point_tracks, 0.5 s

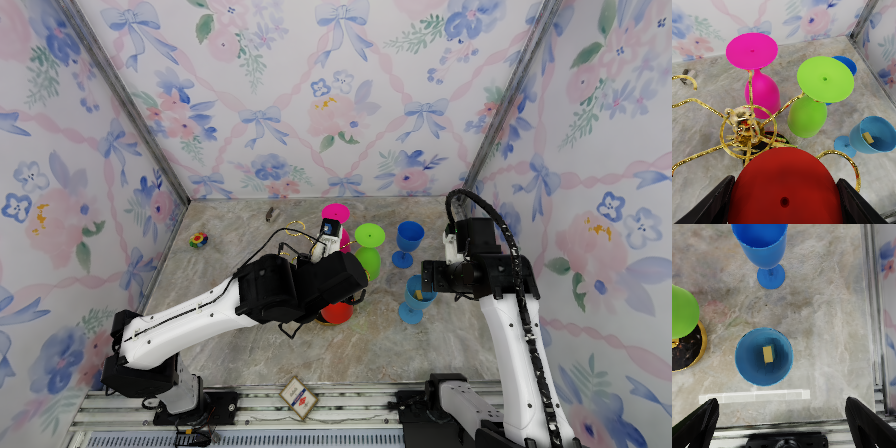R 256 128 678, 3 22 98, 100 3 -4, 92. L -4 90 614, 25 -17 95, 96 19 -22, 74. Camera 879, -1 -64 -77
0: (465.6, 276.3, 0.561)
1: (420.8, 277.6, 0.680)
2: (469.0, 279.4, 0.676)
10: (316.2, 287.6, 0.500)
11: (355.6, 271.0, 0.604)
12: (313.5, 261.4, 0.625)

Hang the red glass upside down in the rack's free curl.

0: (465.6, 276.3, 0.561)
1: (420.7, 277.6, 0.680)
2: (469.1, 279.4, 0.676)
10: (330.4, 279.2, 0.523)
11: (361.8, 265.2, 0.630)
12: (326.9, 256.0, 0.646)
